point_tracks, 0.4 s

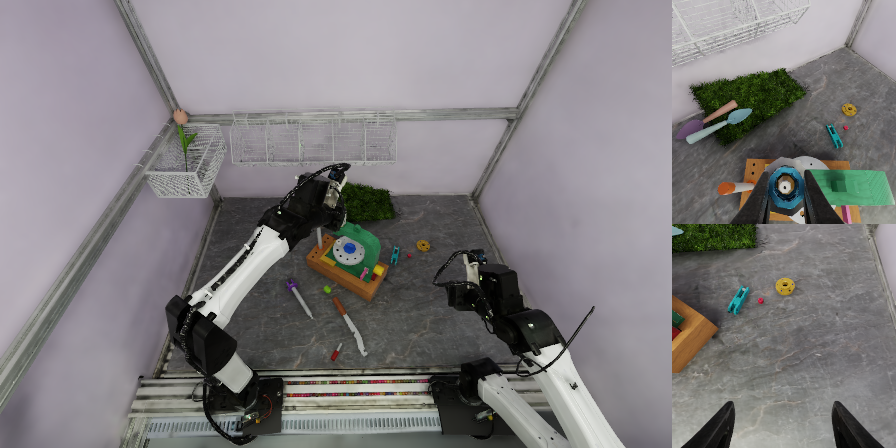R 338 168 746, -1 -11 99, 100 -1 1, 66. L 6 -43 764, 44 -18 88, 85 40 -34, 22. Camera 888, 0 -63 -78
0: (484.7, 303.5, 0.627)
1: (444.8, 285.9, 0.746)
2: (476.3, 285.5, 0.746)
10: (316.7, 215.4, 0.658)
11: (344.7, 211.5, 0.757)
12: (331.9, 205.9, 0.771)

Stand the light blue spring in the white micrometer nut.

0: (484.8, 303.5, 0.627)
1: (444.7, 286.0, 0.746)
2: (476.4, 285.6, 0.746)
10: (316.7, 216.0, 0.660)
11: (348.8, 213.8, 0.754)
12: (328.0, 204.6, 0.777)
